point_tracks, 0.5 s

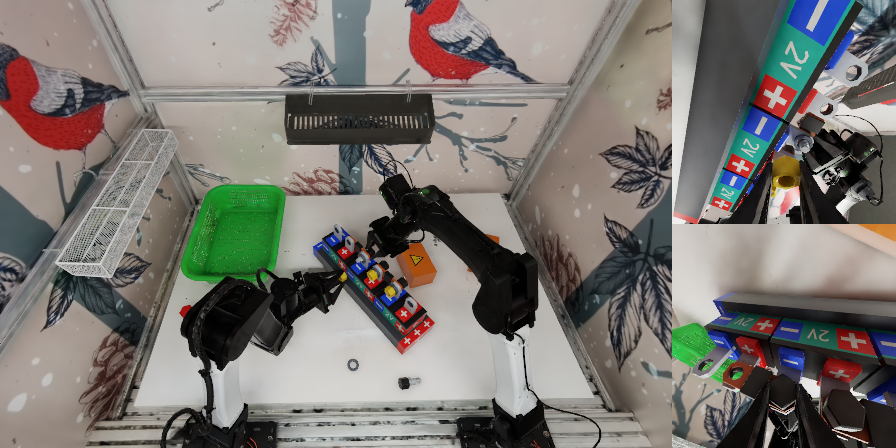R 98 73 899, -43 51 74, 53 81 -25, 24. L 12 142 896, 77 -42 48, -23 -88 -42, 23. Camera 887, 0 -64 -77
0: (398.3, 228.7, 0.810)
1: (368.2, 244.6, 0.905)
2: (377.3, 258.1, 0.894)
10: (303.7, 301.1, 0.838)
11: (338.6, 270.4, 0.887)
12: (342.1, 283.7, 0.905)

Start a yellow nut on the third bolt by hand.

0: (398.0, 229.1, 0.812)
1: (370.0, 248.8, 0.902)
2: (374.2, 255.0, 0.897)
10: (310.3, 292.8, 0.833)
11: (346.8, 264.2, 0.874)
12: (348.7, 270.0, 0.884)
